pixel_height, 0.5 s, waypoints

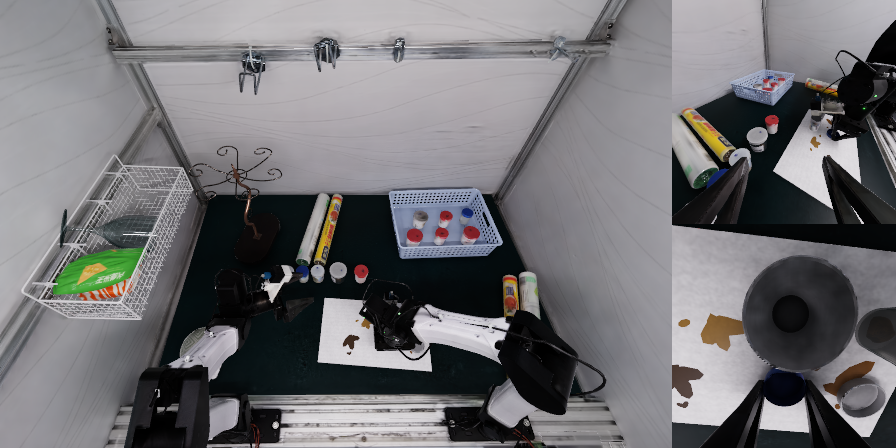R 143 887 282, -1 99 17, 100 0 1, 39. L -91 741 370, 90 17 39, 40 -3 -91, 77. Camera 905, -1 78 62, 100 1 0

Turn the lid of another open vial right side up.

R392333075500500504490 L326292179508521483503
